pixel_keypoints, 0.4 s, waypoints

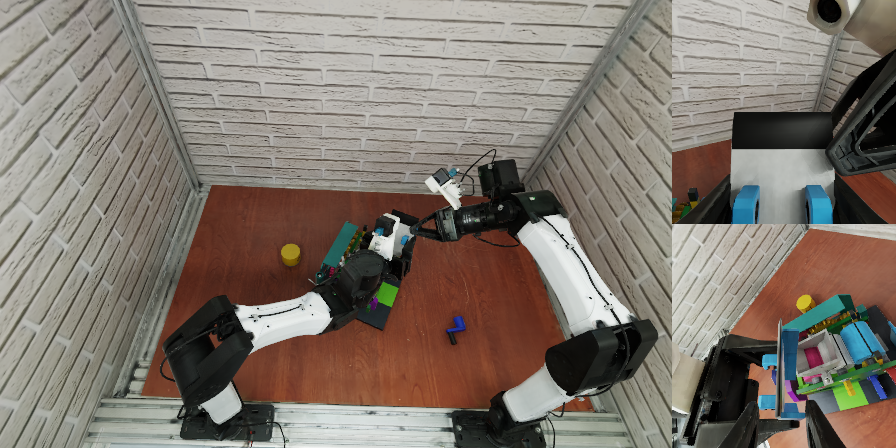R 181 10 742, -84 17 52, 50 -15 85, 35. L 143 27 767, 56 -61 56, 83 36 -44, 64. Camera 905, 4 -61 -79

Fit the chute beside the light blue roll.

R639491498579507507585501498 L536572500577526503548509497
